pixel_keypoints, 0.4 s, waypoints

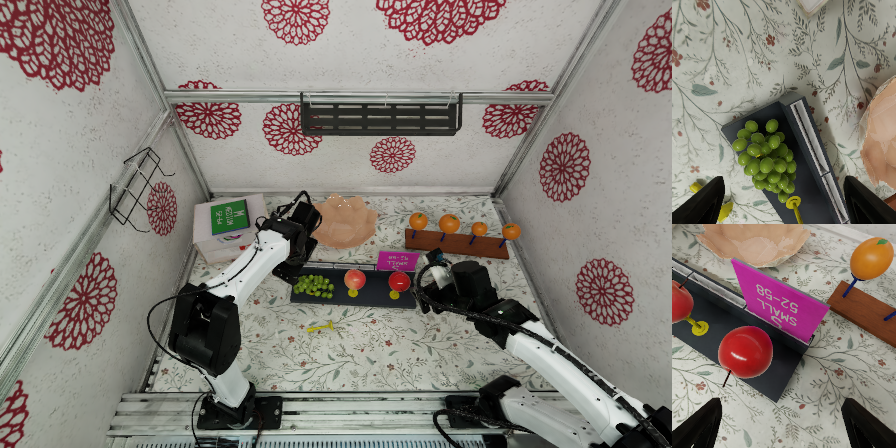R 246 159 818, -32 -9 94, 89 -38 26, 88. L -110 111 870, -5 37 93, 44 -83 35, 85. Camera 894, 0 -63 -78

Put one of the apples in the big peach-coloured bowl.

R603606529558602519587576525 L483534524485549515477592488
